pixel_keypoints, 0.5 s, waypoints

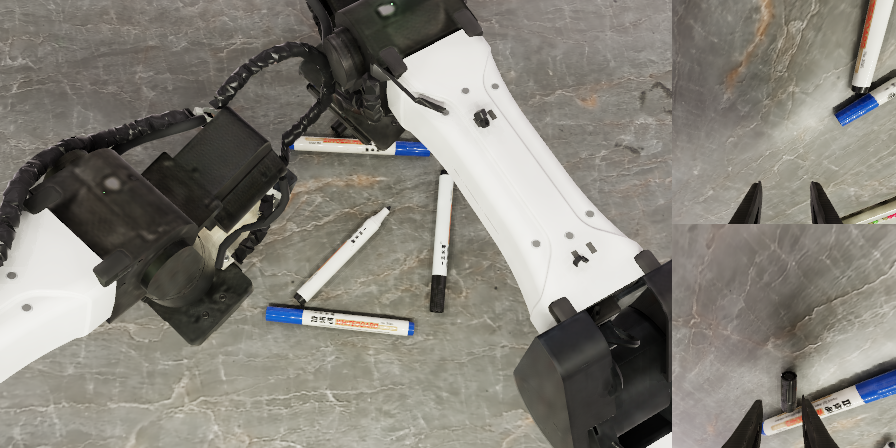R 17 -115 754, -11 4 99, 73 68 5, 28. L -119 54 685, 1 22 98, 72 67 -16, 32. Camera 751, 0 -22 -98

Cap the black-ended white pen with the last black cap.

R533288532500306527533352527 L333557500386627500340560501
